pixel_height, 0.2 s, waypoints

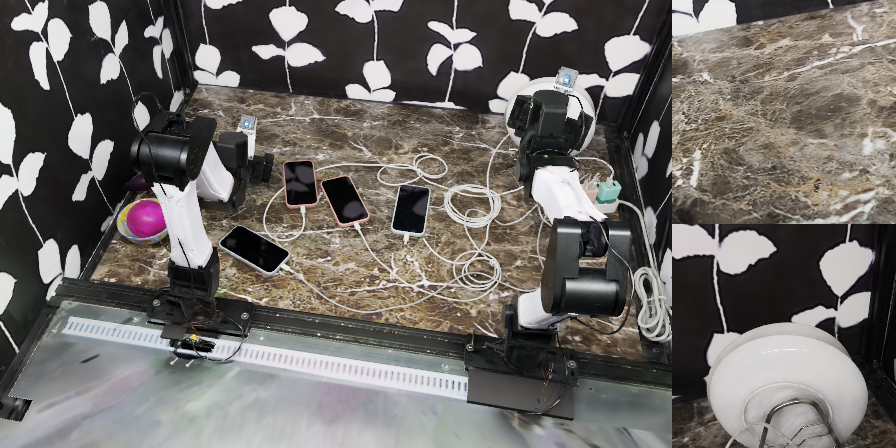R 409 729 966, 40 16 90, 90 8 -42, 91. L -215 932 1083, 1 34 94, 97 22 -9, 91. Camera 1025, -1 74 68, 100 1 0

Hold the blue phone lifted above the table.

R550115283491500503500 L244153095494498501461
